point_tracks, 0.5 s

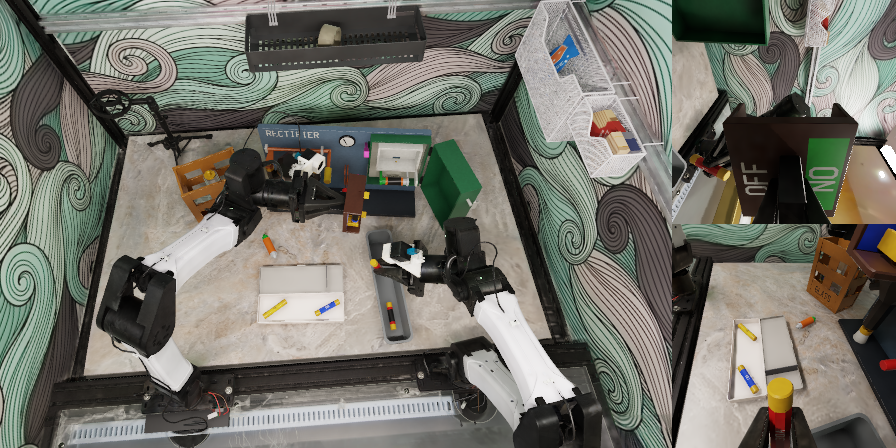R 94 90 857, -89 1 46, 18 -91 37, 12. L 3 -43 806, 99 13 -6, 1 -49 -87, 13. Camera 992, -1 -46 -89
0: (438.0, 269.3, 0.801)
1: (379.6, 274.5, 0.851)
2: (381.8, 259.9, 0.863)
10: (277.6, 194.7, 0.813)
11: (337.5, 197.5, 0.792)
12: (337.3, 206.5, 0.820)

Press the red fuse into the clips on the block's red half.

0: (456.6, 229.7, 0.801)
1: (394.6, 226.8, 0.818)
2: (395.8, 218.1, 0.827)
10: (277.6, 194.7, 0.813)
11: (337.5, 199.3, 0.798)
12: (337.3, 204.8, 0.815)
